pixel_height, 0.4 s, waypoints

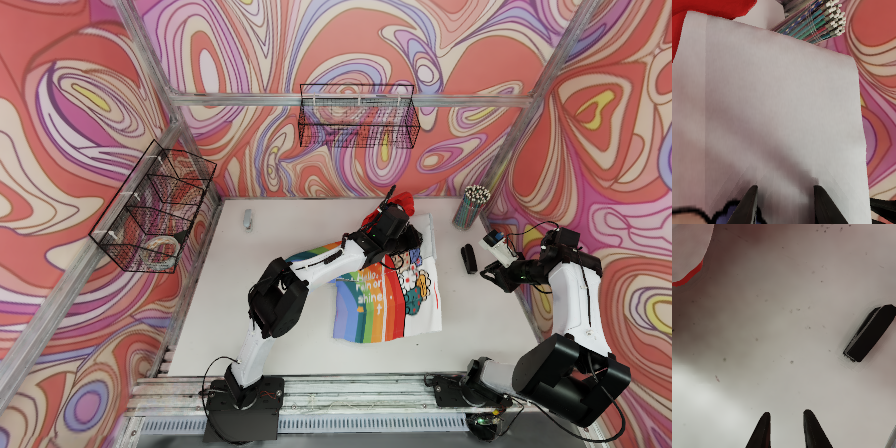R 423 680 391, -34 82 46, 82 2 57, 19. L 244 671 500, 74 49 46, 61 -78 -16, 30. Camera 878, 0 77 64, 100 0 0

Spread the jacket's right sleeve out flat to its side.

R487272198500500500501 L415244176499498512496
